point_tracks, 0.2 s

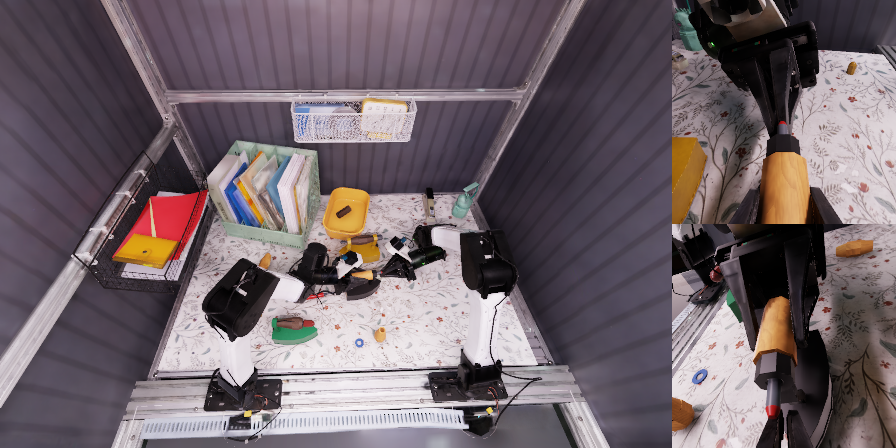R 155 160 892, -91 41 9, -16 -55 82, 1. L 84 167 876, 94 8 33, 16 75 -64, 28. Camera 883, 0 -63 -78
0: (418.1, 258.6, 0.881)
1: (384.5, 275.4, 0.883)
2: (382.5, 270.9, 0.901)
10: (326.3, 275.9, 0.836)
11: (363.9, 283.1, 0.860)
12: (360.5, 269.9, 0.891)

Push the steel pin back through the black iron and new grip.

0: (416.6, 258.2, 0.873)
1: (382.5, 274.7, 0.873)
2: (380.4, 269.8, 0.891)
10: (326.7, 276.0, 0.834)
11: (363.9, 281.6, 0.862)
12: (361.3, 271.4, 0.885)
